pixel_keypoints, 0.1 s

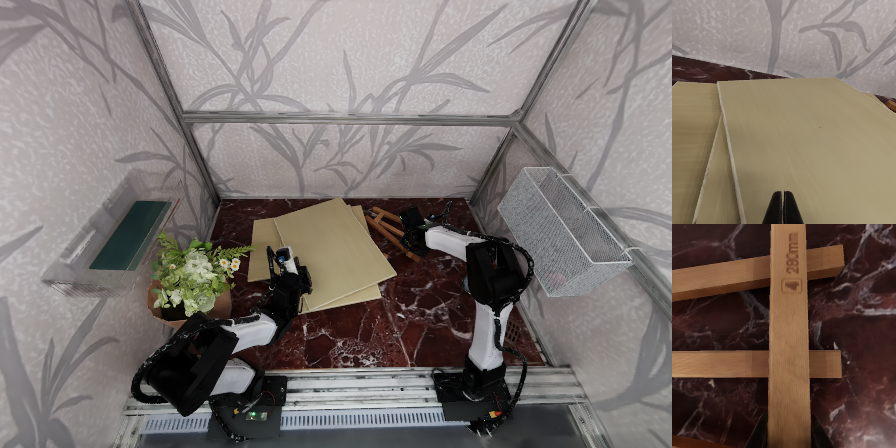R 301 81 1039, 25 18 95, 80 51 -31, 20. L -126 117 869, 1 -60 80, 98 -15 -12, 0. Camera 876, 2 -65 -76

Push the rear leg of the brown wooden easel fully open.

R586515469582517470587521477 L463594491471546485464548487
